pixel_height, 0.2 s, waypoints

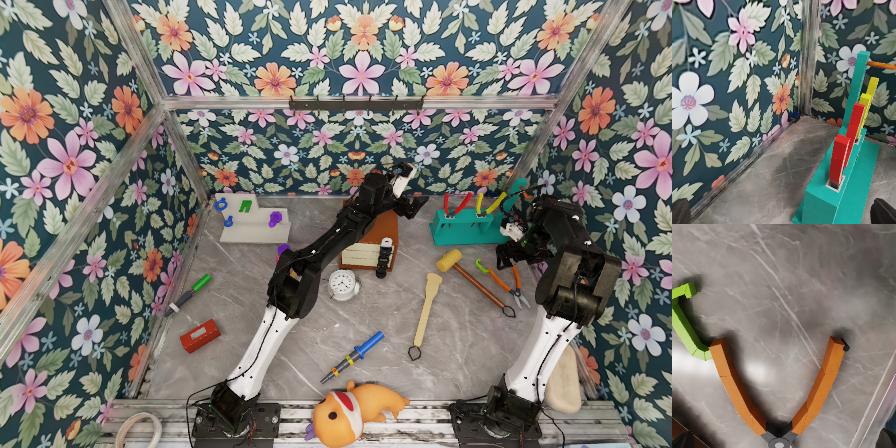R 536 816 517, 1 100 4, 98 -2 19, 92. L 227 661 678, 82 13 55, 55 1 -83, 93. Camera 889, 0 77 64, 100 1 0

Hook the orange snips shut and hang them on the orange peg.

R516265076496500501501 L414190228
